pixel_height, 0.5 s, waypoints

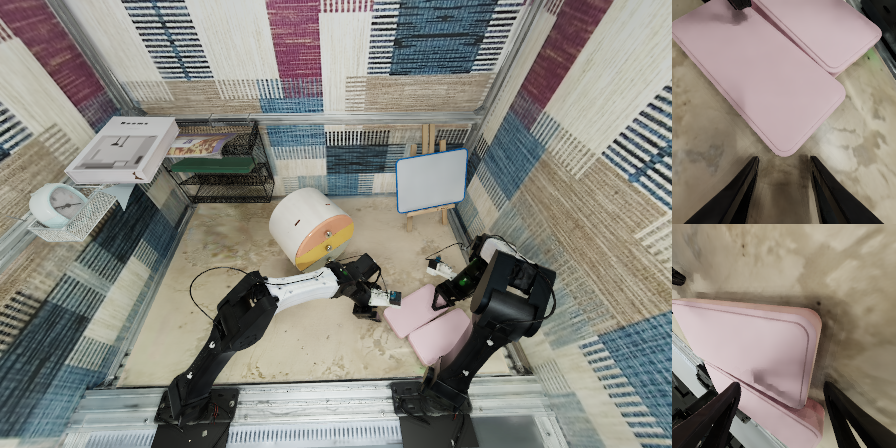R 332 764 294, -39 90 -22, 79 44 43, 87. L 130 781 272, 60 78 -19, -27 -2 -96, 51. Camera 800, -1 78 63, 100 1 0

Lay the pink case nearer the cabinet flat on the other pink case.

R442303031500500499501 L380311011500501500499
